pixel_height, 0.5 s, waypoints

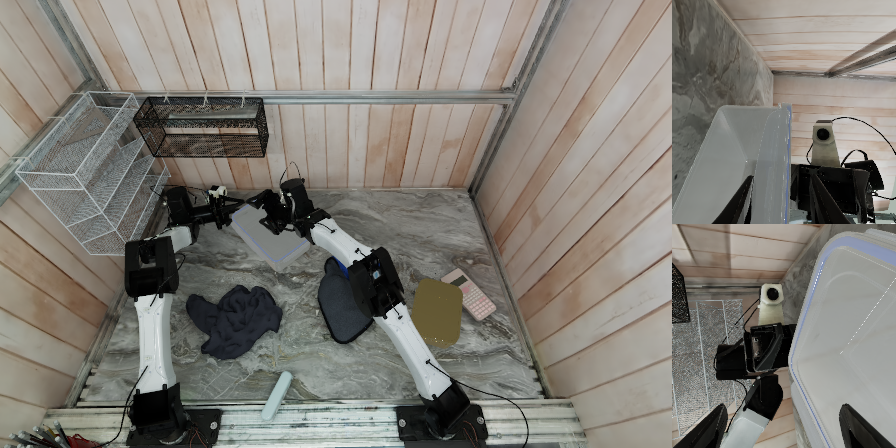R -240 755 658, -85 35 39, 32 94 -14, 77. L -306 798 715, 95 4 31, 3 -100 6, 39. Camera 890, 0 78 63, 100 0 0

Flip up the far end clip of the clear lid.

R258212131497501498501 L227201099502480503498
